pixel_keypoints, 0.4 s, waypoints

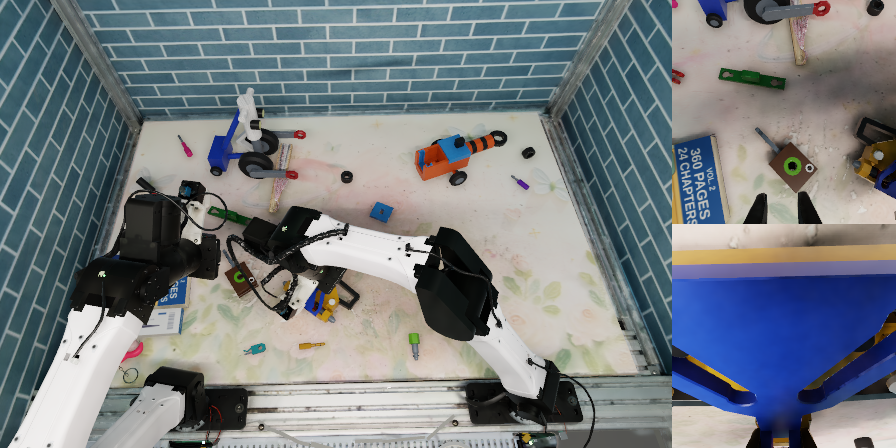R -17 96 844, 23 23 94, -78 -53 32, 20. L -223 36 727, 13 -15 98, 99 13 -11, 19. Camera 833, -1 -51 -86

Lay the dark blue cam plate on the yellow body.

R476560518498577519489567513 L339554500383533500365529499
